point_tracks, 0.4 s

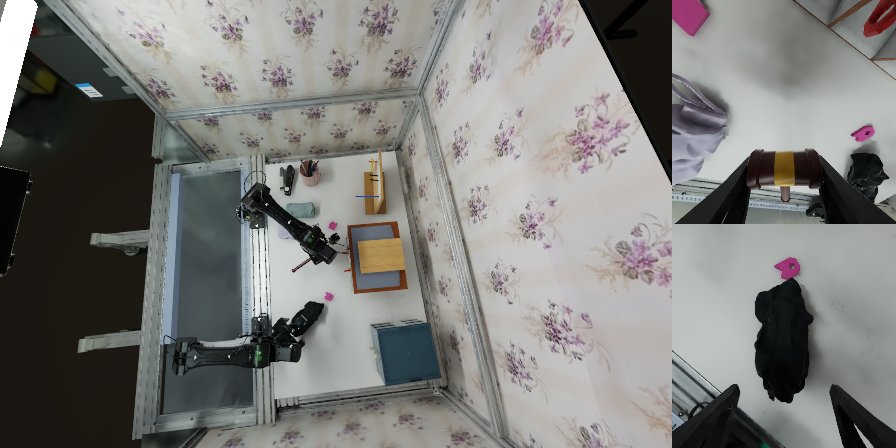R -169 433 1102, 32 -7 95, 72 67 -19, 88. L -85 134 1187, 3 35 94, 53 79 -31, 60. Camera 1279, 0 -27 -96
0: (280.0, 343.5, 0.988)
1: (286.1, 319.6, 1.112)
2: (304.1, 339.1, 1.091)
10: (314.1, 246.9, 1.075)
11: (321.5, 261.6, 1.175)
12: (312.4, 246.8, 1.199)

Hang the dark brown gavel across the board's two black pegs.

0: (280.0, 343.5, 0.988)
1: (286.0, 319.6, 1.112)
2: (304.2, 339.2, 1.091)
10: (314.2, 227.4, 1.043)
11: (328.9, 240.2, 1.140)
12: (322.8, 226.4, 1.165)
